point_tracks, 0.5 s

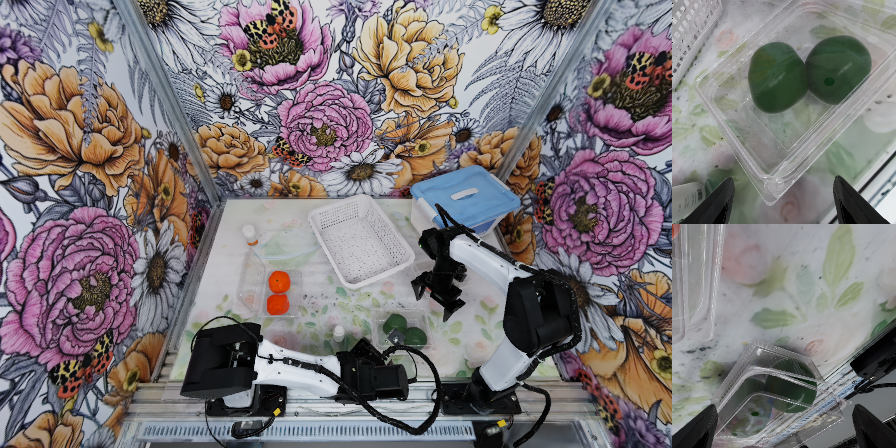R 278 240 822, -6 86 51, 59 45 -68, 91. L 115 348 765, 38 2 93, 73 62 -30, 70. Camera 891, 0 -64 -77
0: (442.8, 275.2, 0.761)
1: (417.3, 295.0, 0.860)
2: (448.7, 319.9, 0.785)
10: (366.3, 374.3, 0.654)
11: (391.7, 366.0, 0.752)
12: (365.9, 340.8, 0.779)

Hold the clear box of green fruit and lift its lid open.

0: (466.2, 275.6, 0.767)
1: (437.9, 294.1, 0.869)
2: (468.2, 320.8, 0.789)
10: (382.0, 389.0, 0.622)
11: (389.5, 373.3, 0.742)
12: (370.9, 342.6, 0.740)
